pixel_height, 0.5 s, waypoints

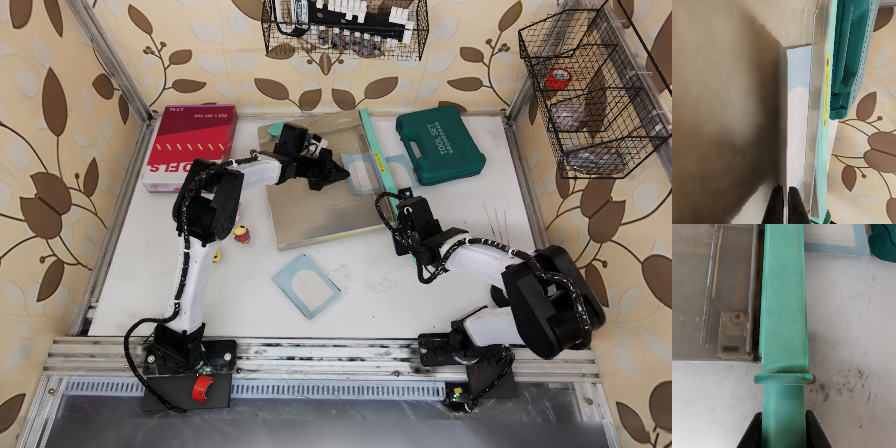R 160 869 471, -7 79 60, 97 -8 22, 22. L 6 857 644, 84 51 17, 50 -86 10, 1. Camera 919, -2 87 50, 100 2 0

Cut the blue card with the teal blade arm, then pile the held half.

R411198167471500494478 L346174062500501499499
